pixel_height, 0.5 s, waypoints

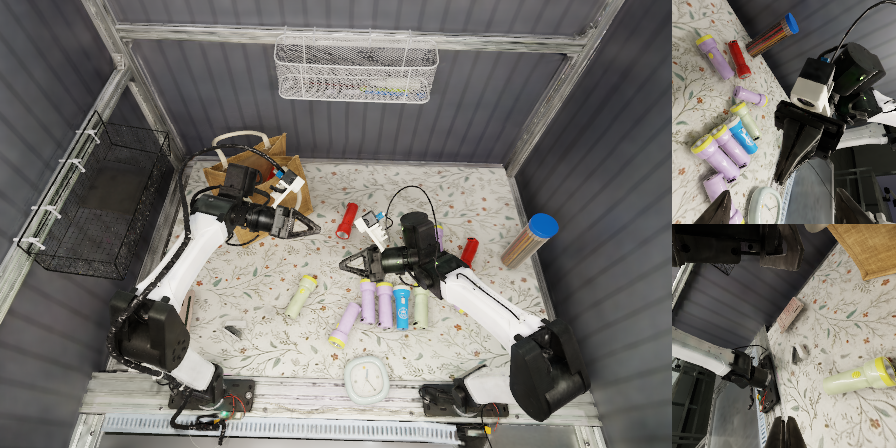R 24 745 349, -96 28 1, 23 77 60, 0. L -52 685 410, 95 30 -6, 23 -83 -52, 61. Camera 968, 0 85 53, 100 0 0

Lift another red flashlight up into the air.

R349265222499503497555 L311232280495490502501
